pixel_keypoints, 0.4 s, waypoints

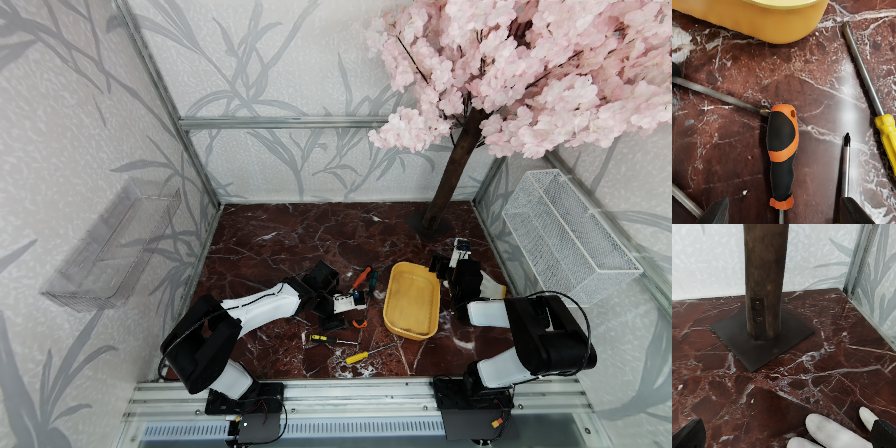R 385 106 920, 19 -52 83, 98 12 -14, 94. L 26 282 831, 58 52 63, 7 73 -67, 60. Camera 886, 0 -64 -77

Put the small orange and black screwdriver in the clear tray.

R621584500 L492621525517660521515618525
